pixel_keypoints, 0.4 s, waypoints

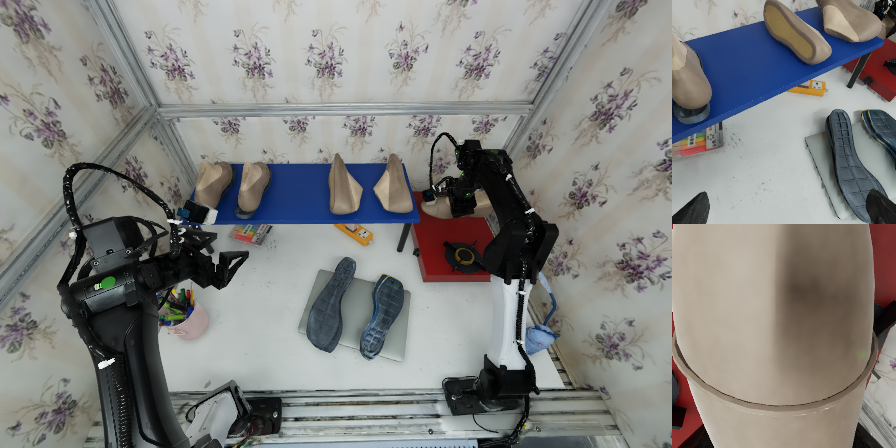R 387 -61 884, 10 40 91, -2 -92 40, 75. L -224 46 554, 49 -25 83, 84 38 -38, 94. Camera 789, 1 -65 -76

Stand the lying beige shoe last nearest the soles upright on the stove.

R623468559616509547612490536 L335573515411558519375523510
